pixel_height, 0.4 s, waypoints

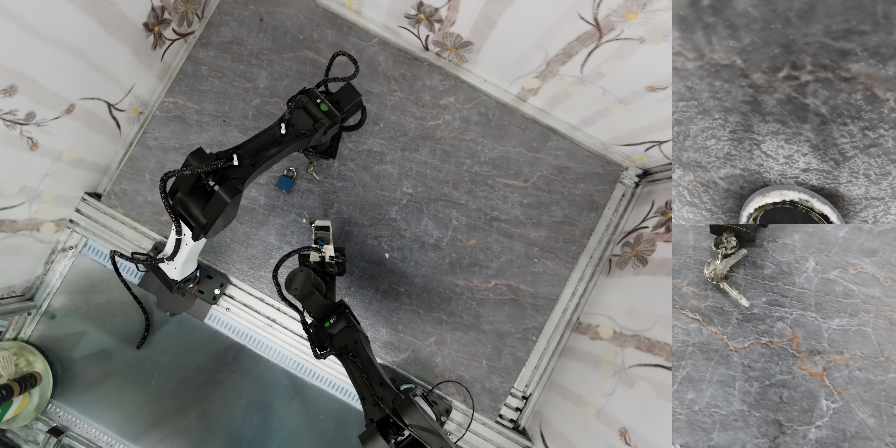R -19 848 26, 3 53 85, 100 -1 -3, 0. L -40 894 226, -5 100 -1, 97 5 -25, 31. Camera 920, 1 100 5, 100 -1 0

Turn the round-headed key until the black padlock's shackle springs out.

R324232072500500500500 L320144021500500494488
